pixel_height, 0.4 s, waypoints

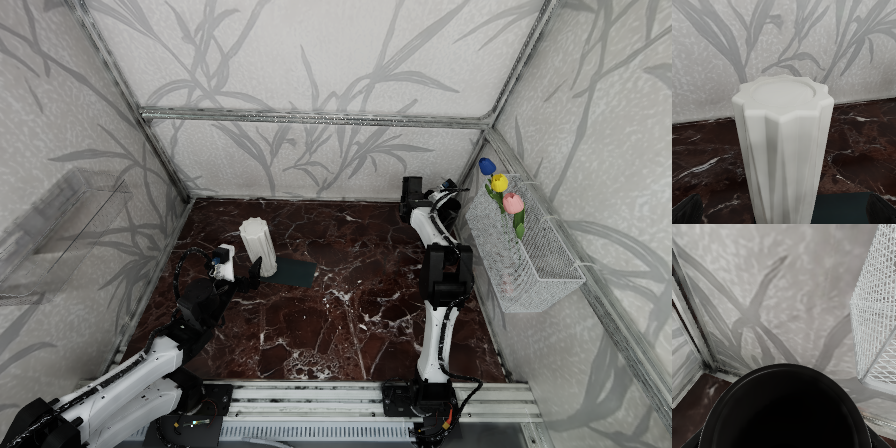R 403 675 623, 89 32 31, 33 -1 -94, 74. L -243 656 404, 22 12 97, 97 0 -23, 93. Camera 865, 2 78 63, 100 -3 0

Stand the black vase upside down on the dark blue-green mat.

R451197251502497503476 L243258209500500500501
